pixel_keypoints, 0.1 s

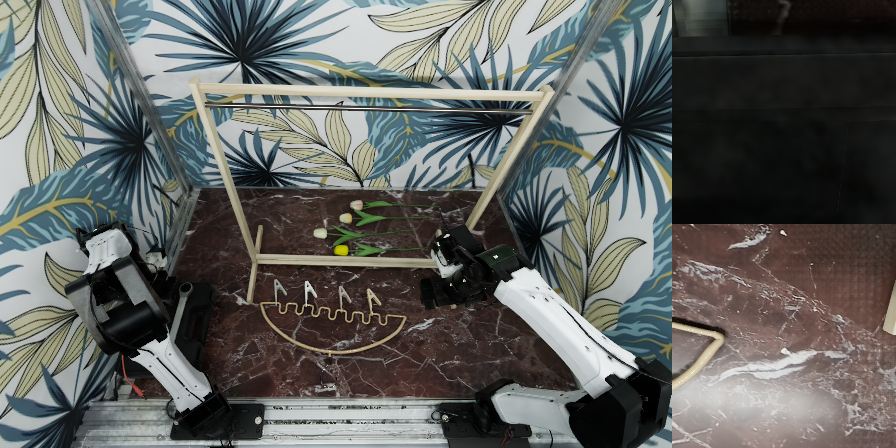R 254 174 779, -6 42 91, 98 -12 12, 91. L -473 201 852, -1 71 70, 100 -2 3, 84. Camera 881, 2 -62 -79

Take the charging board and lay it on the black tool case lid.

R626589500583614500628603501 L292557449337601453291603453
